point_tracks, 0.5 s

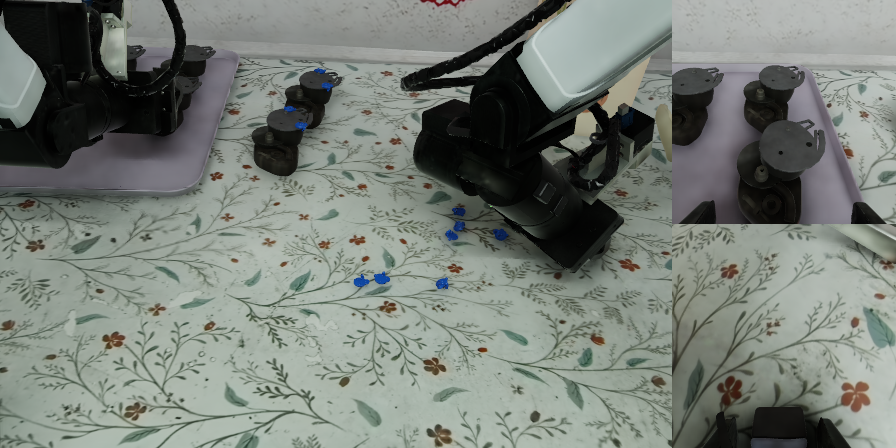R 254 11 605, 62 28 73, 50 57 -64, 42. L -229 -158 694, 14 -34 93, 99 6 -13, 72. Camera 413, 3 -76 -65
0: (537.9, 199.3, 0.517)
1: (557.7, 218.0, 0.625)
2: (604.0, 253.1, 0.585)
10: (91.2, 106.8, 0.582)
11: (181.6, 93.0, 0.688)
12: (108.4, 90.3, 0.700)

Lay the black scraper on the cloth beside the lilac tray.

0: (537.9, 199.3, 0.517)
1: (557.4, 217.8, 0.625)
2: (604.4, 253.4, 0.584)
10: (183.0, 104.2, 0.508)
11: (253.7, 97.1, 0.624)
12: (167.2, 96.7, 0.623)
